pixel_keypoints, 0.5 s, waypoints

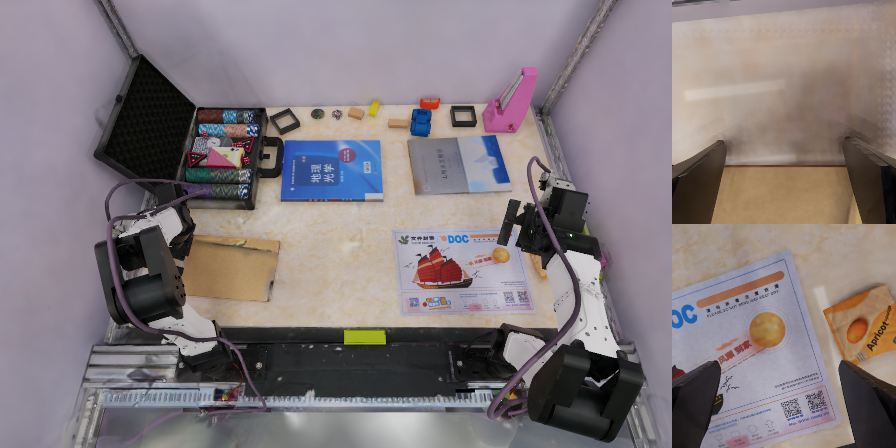R 430 36 917, 21 -16 97, 96 24 -17, 88. L -408 82 1034, -53 37 77, 8 -88 47, 88. Camera 953, -2 -48 -88

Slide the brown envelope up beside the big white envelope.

R703541500664514500713532500 L367528498361525502352586497
